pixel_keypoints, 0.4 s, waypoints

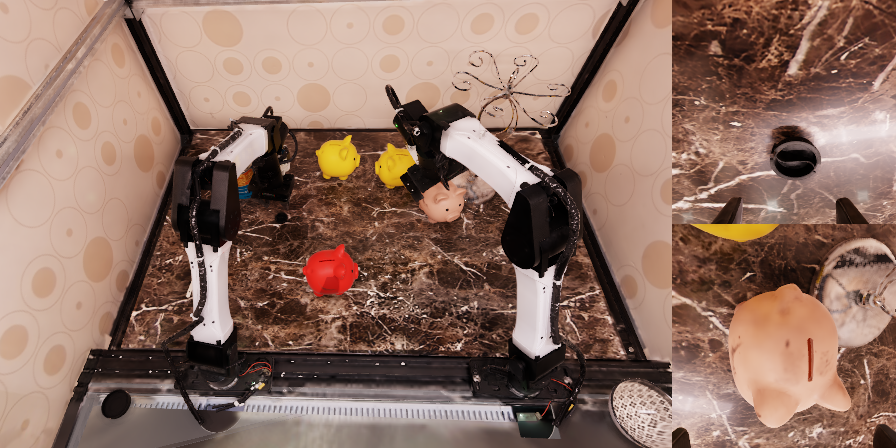R 236 -97 893, 30 27 91, 84 -54 -12, 94. L -154 -51 987, 3 58 82, 98 14 -13, 49. Camera 841, -3 -56 -82

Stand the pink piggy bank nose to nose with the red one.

R597421570580468562622428561 L436436520455483518432479517
